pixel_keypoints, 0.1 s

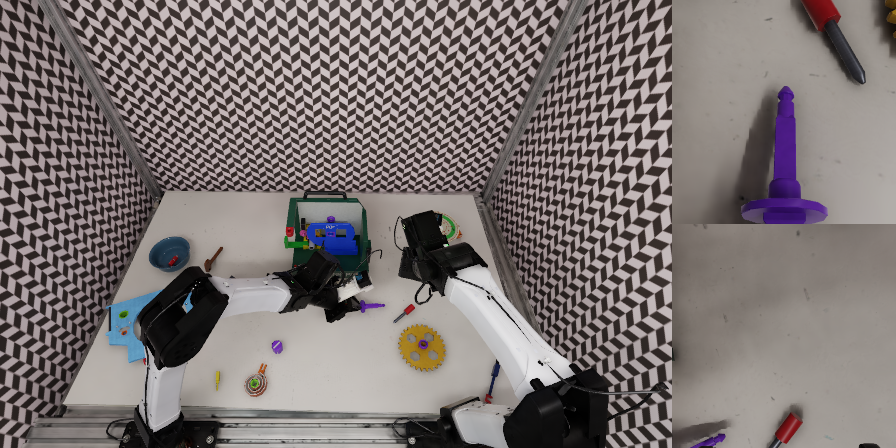R 199 98 793, 14 11 98, 97 18 -16, 55. L 52 213 895, 71 35 62, 21 73 -65, 9. Camera 870, 0 -64 -77

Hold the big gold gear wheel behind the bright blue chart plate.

R597562511570573504605587502 L486601485522619490520609483
